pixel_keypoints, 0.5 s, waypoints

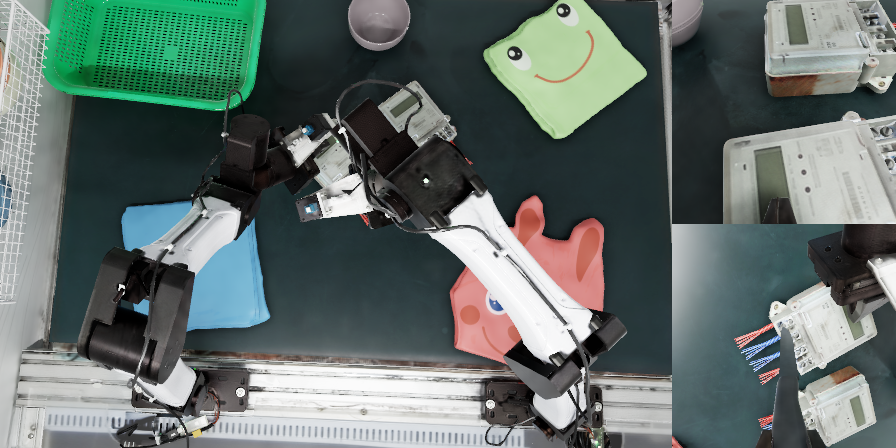R 47 -53 745, -18 -3 98, -29 -95 -8, 18. L -25 -135 903, 69 -37 62, 54 84 -10, 0. Camera 940, 0 -13 -99

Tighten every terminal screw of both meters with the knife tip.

R558436508532454505536434510 L434421506488399509482385509
